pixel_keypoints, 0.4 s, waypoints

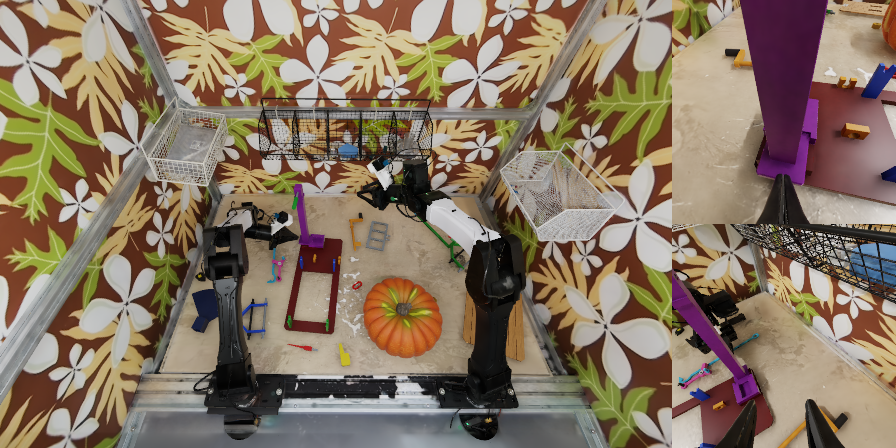R 89 -103 900, -80 -12 59, 54 -56 63, 35. L -151 50 1032, 91 18 38, 11 77 -63, 0. Camera 881, 0 -63 -78

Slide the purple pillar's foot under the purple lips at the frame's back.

R562456501522460497531445504 L430511501462523501462516501
